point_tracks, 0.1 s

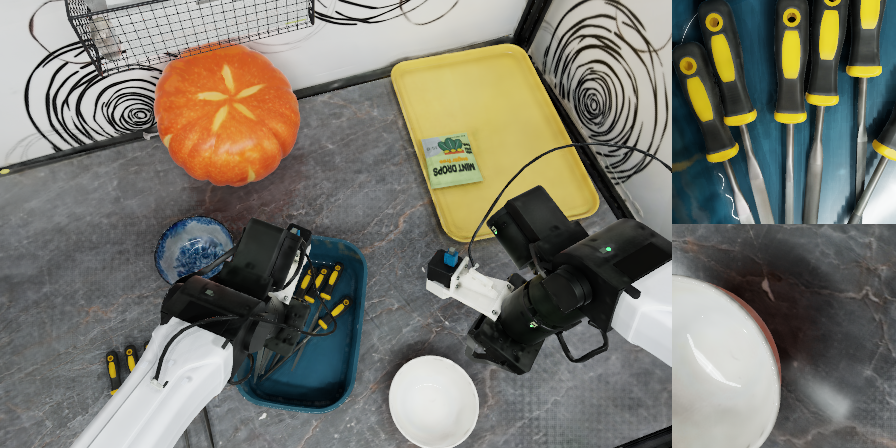R 179 149 629, -28 50 82, 58 -59 57, 25. L -81 122 689, 9 16 98, 92 37 -15, 24. Camera 754, 0 -43 -90
0: (539.7, 308.4, 0.531)
1: (472.6, 357.6, 0.616)
2: (488.0, 331.2, 0.642)
10: (254.5, 315.4, 0.571)
11: (291.3, 320.6, 0.685)
12: (262.0, 307.5, 0.692)

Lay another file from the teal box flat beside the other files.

0: (539.8, 308.5, 0.531)
1: (472.5, 358.0, 0.615)
2: (488.2, 330.9, 0.642)
10: (255.8, 314.4, 0.571)
11: (294.2, 320.3, 0.684)
12: (265.3, 307.5, 0.692)
